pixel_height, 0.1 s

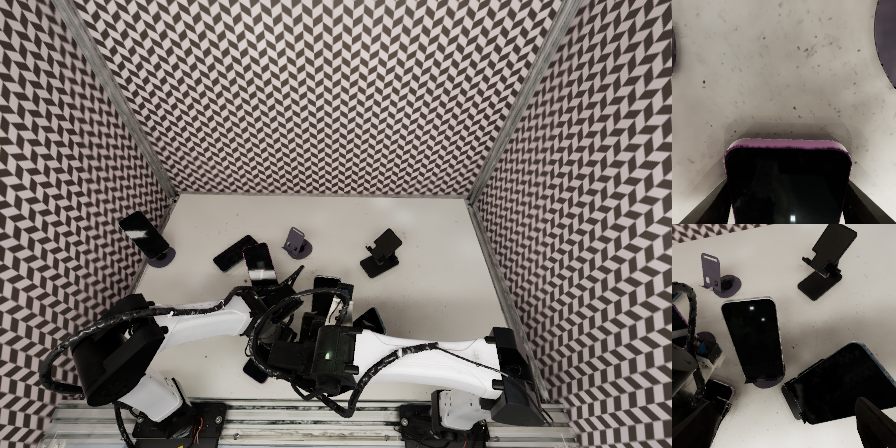R 13 655 257, 9 67 74, 98 6 -18, 98. L -152 855 285, 5 99 11, 87 1 -49, 71. Camera 869, 1 78 63, 100 -1 0

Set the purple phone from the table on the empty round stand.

R339321215500500500499 L276334049500500499489
